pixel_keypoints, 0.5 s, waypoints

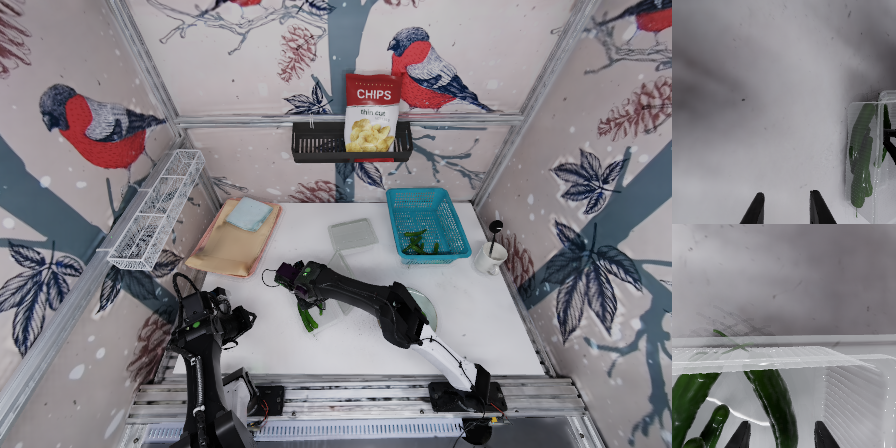R -69 248 920, 4 38 92, 89 -43 15, 33. L -260 286 814, 28 13 95, 79 -59 -15, 26. Camera 898, 0 -64 -77

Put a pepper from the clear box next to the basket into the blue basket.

R476605520473620516489607518 L387656500419637501409647499
